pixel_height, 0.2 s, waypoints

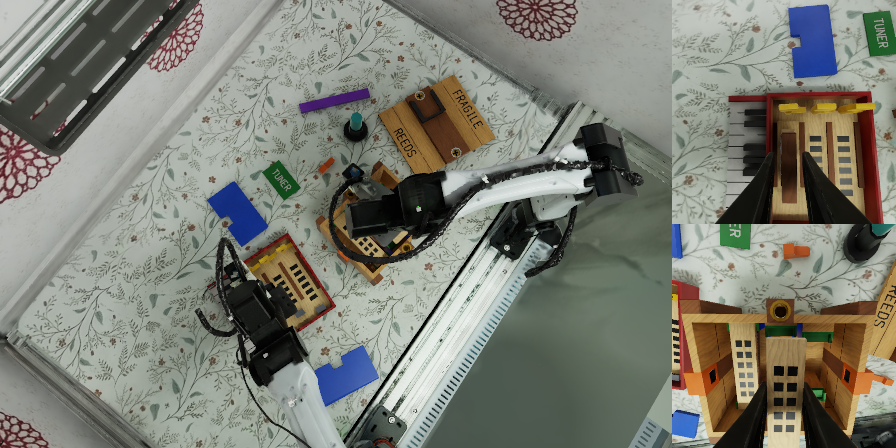R 88 869 181, -15 97 18, 72 -1 70, 32. L -152 912 30, -29 86 43, 84 0 55, 28. Camera 985, 0 98 19, 100 0 0

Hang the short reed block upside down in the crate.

R379218111499499501489 L263297064499500498499
